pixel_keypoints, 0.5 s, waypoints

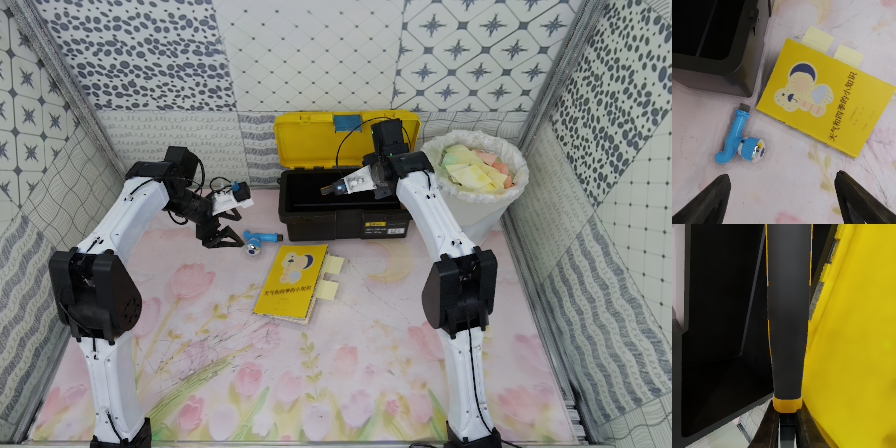R 96 -120 960, -10 -8 99, -31 -95 -11, 11. L -231 13 916, 59 40 70, 22 75 -62, 74. Camera 884, 0 -63 -78

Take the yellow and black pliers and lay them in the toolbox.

R552417543545426538542414539 L352474577390531579395478564
